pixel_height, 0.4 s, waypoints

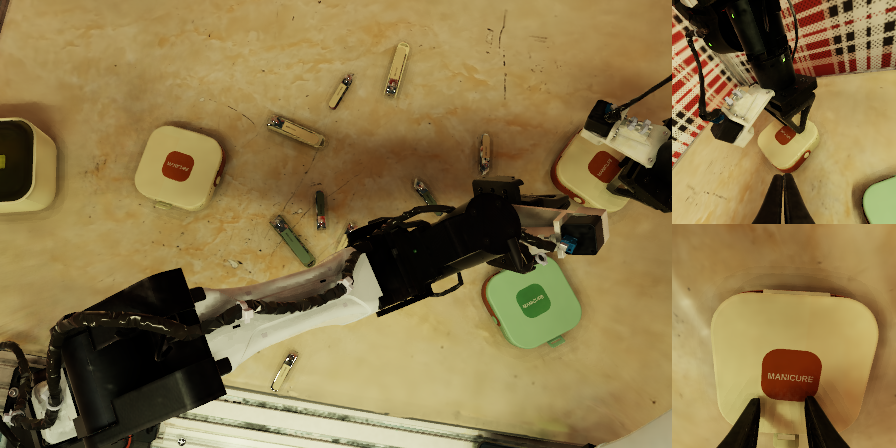R 391 725 197, -16 98 8, 57 3 82, 32. L 254 620 138, 87 33 36, 22 40 -89, 0. Camera 767, 0 98 18, 100 0 0

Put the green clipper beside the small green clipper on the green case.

R631176047501500498507 L548202147498499502500
